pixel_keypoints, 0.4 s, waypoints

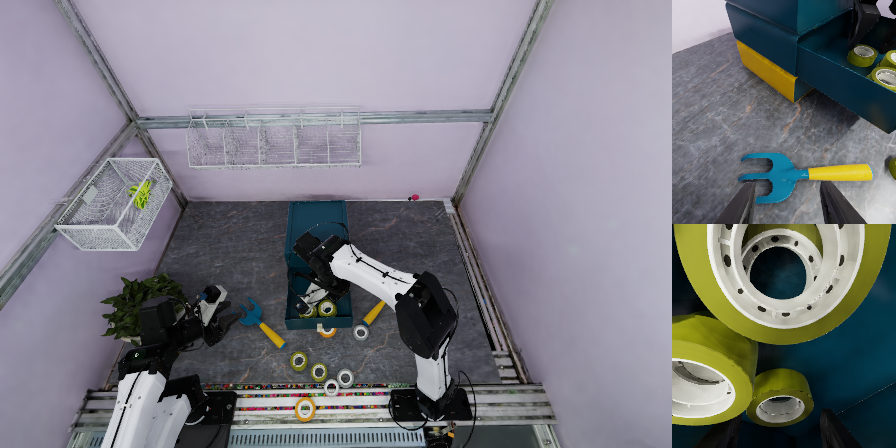R -17 195 858, 1 51 86, -70 -61 37, 57. L -282 234 787, 58 -18 79, 75 51 -43, 45. Camera 899, -1 -64 -77

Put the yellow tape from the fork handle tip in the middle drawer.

R493571479504610479484580484 L353660500405641498389616502
